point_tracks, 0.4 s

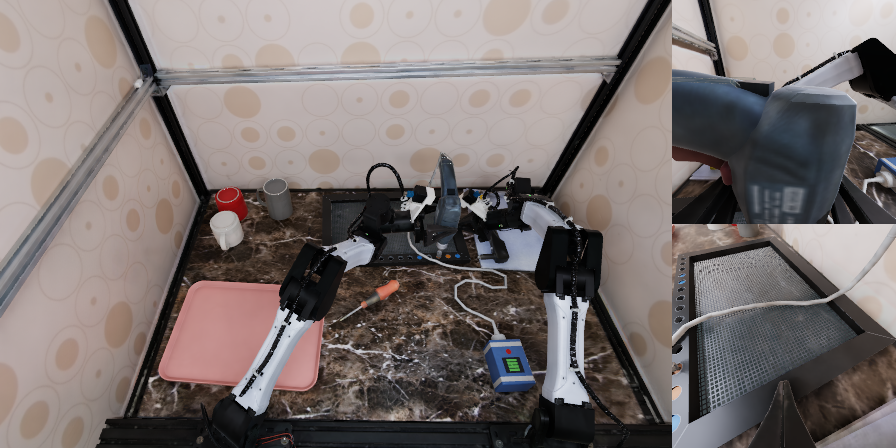R 369 4 1092, -72 14 68, 42 -69 59, 0. L 281 -17 910, 99 -9 -14, -2 79 -61, 76. Camera 877, -3 -65 -76
0: (499.9, 219.3, 1.011)
1: (458.1, 227.6, 1.087)
2: (459.6, 223.0, 1.098)
10: (400.0, 221.5, 0.927)
11: (451.8, 232.9, 0.881)
12: (445.4, 202.8, 0.939)

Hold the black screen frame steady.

0: (498.9, 221.9, 1.016)
1: (458.1, 231.1, 1.094)
2: (459.6, 226.5, 1.105)
10: (399.7, 223.5, 0.934)
11: (449.8, 228.4, 0.902)
12: (445.8, 211.3, 0.938)
